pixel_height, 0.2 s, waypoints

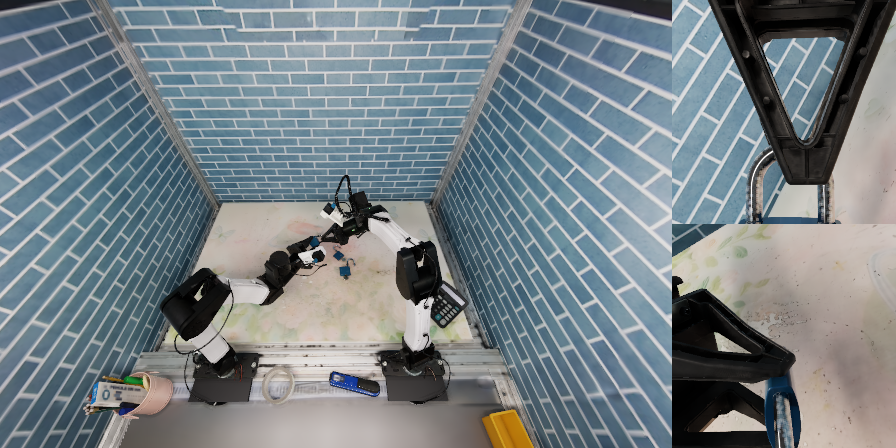R -47 704 518, -86 50 -6, 17 41 90, 5. L -91 720 510, 53 8 84, 47 80 -37, 37. Camera 903, 0 77 64, 100 1 0

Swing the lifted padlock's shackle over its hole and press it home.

R324238204503497503495 L312244186500501502520
